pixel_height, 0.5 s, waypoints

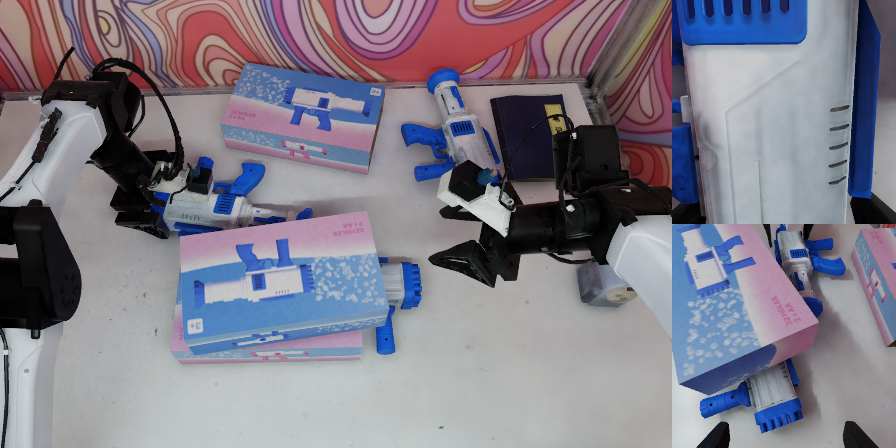R 147 611 325, -77 60 23, 29 1 96, 65. L -257 767 453, 30 95 -8, -15 -3 -99, 85. Camera 795, 1 87 49, 100 -2 0

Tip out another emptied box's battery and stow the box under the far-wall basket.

R445237184500500500500 L169208032501500500501
